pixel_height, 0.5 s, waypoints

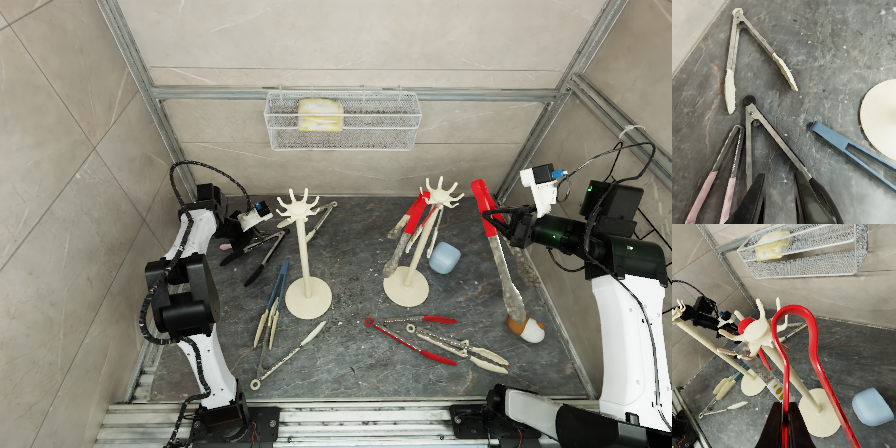R 320 481 426, -66 35 66, 75 36 56, 6. L -221 752 573, 50 78 38, 47 12 -87, 21. Camera 886, 1 77 64, 100 -1 0

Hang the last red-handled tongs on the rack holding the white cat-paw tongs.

R490213416506496503494 L252232066491512520501
